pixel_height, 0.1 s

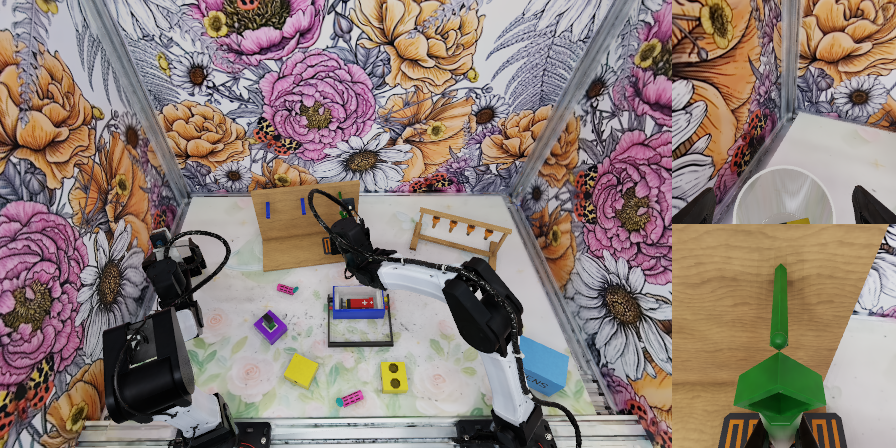R 27 738 620, -14 40 91, 99 0 15, 15. L -403 708 523, -39 14 91, 92 0 39, 81. Camera 880, 0 76 65, 100 0 0

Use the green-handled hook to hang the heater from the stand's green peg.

R345226142500501500485 L174248172500500500499
